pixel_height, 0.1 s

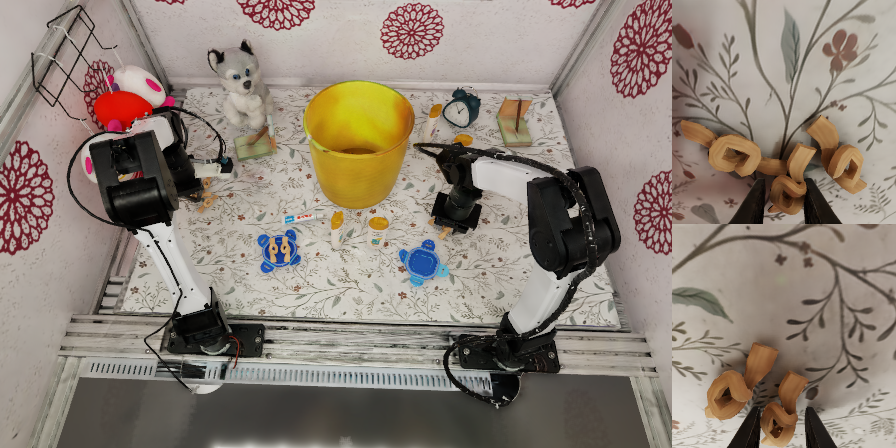R 262 859 465, 0 100 0, 93 0 -37, 27. L -367 857 567, -1 100 1, 35 1 -94, 25. Camera 873, -1 87 49, 100 1 0

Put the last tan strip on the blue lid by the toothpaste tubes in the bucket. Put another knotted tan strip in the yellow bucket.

R448228015500500500485 L195194016500500499487
